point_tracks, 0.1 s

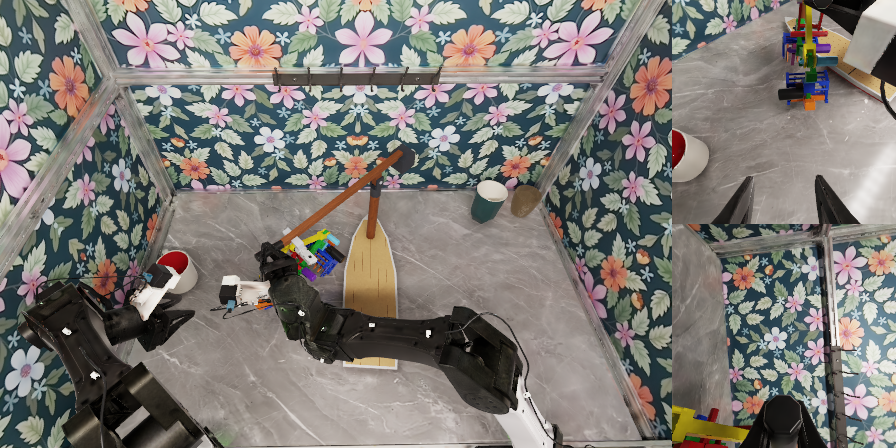R -141 57 801, -43 -67 60, 7 -69 -72, 18. L -300 162 760, 57 -9 82, 71 55 -44, 45. Camera 900, 0 -63 -78
0: (288.2, 297.5, 0.728)
1: (267.7, 257.5, 0.814)
2: (266.7, 245.6, 0.787)
10: (118.2, 326.3, 0.662)
11: (190.7, 318.5, 0.745)
12: (172.6, 297.0, 0.774)

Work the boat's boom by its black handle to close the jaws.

0: (288.6, 297.0, 0.725)
1: (267.5, 254.9, 0.806)
2: (267.1, 247.1, 0.788)
10: (118.3, 326.4, 0.661)
11: (190.9, 318.7, 0.745)
12: (172.6, 297.0, 0.774)
